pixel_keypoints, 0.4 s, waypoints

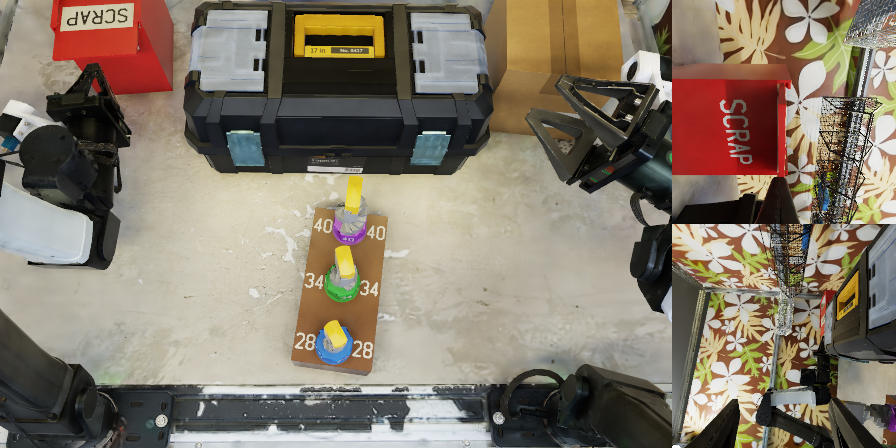R 216 -117 506, -82 -56 9, -7 25 97, 60. L -323 -202 679, -13 -93 34, 1 -35 -94, 0. Camera 721, 2 -35 -94

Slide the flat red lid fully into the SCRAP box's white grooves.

R821425500737292495697352504 L258388503258264503264278503
